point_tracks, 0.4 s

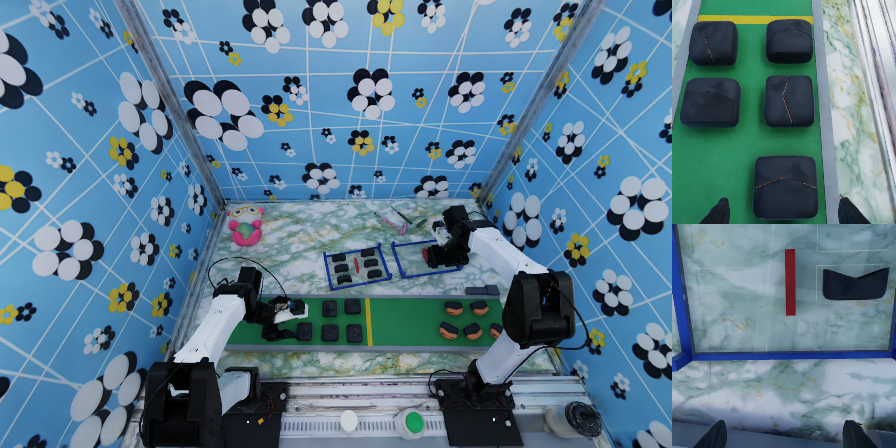R 345 129 909, -2 46 89, 99 -10 8, 66. L -113 288 783, 71 45 54, 0 76 -64, 63. Camera 893, -1 -63 -77
0: (454.4, 249.1, 0.803)
1: (427.3, 264.3, 0.906)
2: (452.3, 261.4, 0.912)
10: (260.3, 312.9, 0.719)
11: (295.1, 339.6, 0.756)
12: (297.8, 310.5, 0.810)

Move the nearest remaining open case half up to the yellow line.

0: (465.2, 272.1, 0.764)
1: (435.1, 279.1, 0.876)
2: (461.6, 277.5, 0.878)
10: (260.3, 312.9, 0.719)
11: (295.1, 339.6, 0.756)
12: (297.8, 310.6, 0.810)
